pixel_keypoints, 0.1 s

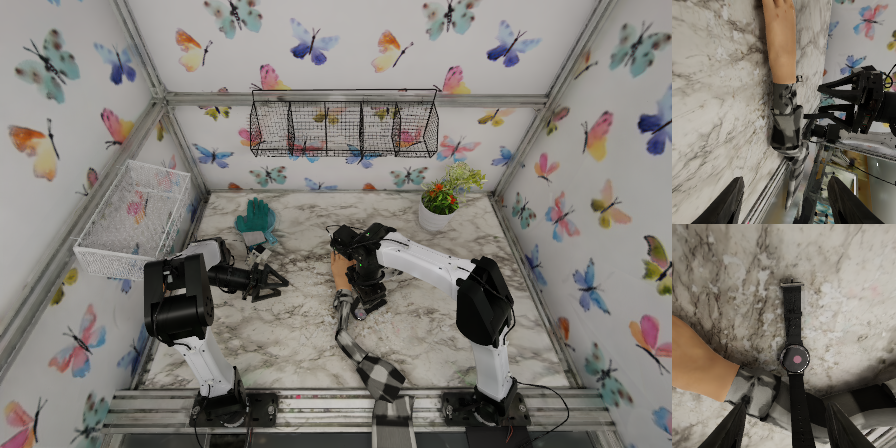R 76 194 848, -1 65 76, 42 69 -58, 60. L -156 173 841, 90 27 34, 43 -58 -69, 59. Camera 881, 1 -63 -78

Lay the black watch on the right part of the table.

R541580530527599521538631527 L399581500448584497439605503
